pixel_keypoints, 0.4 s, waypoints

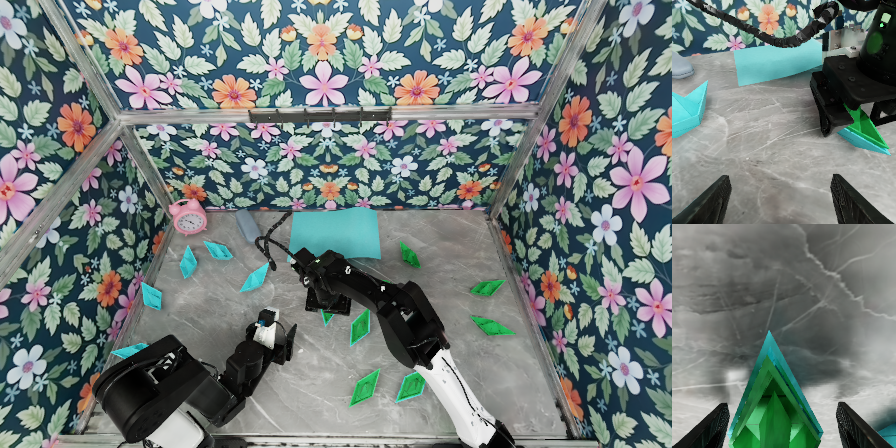R -16 244 963, 6 58 81, 99 7 -12, 75. L -144 263 885, 32 -47 82, 94 24 -22, 73. Camera 910, -3 -65 -76

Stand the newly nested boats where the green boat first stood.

R490598495475621496511627497 L423701497464654493429636496
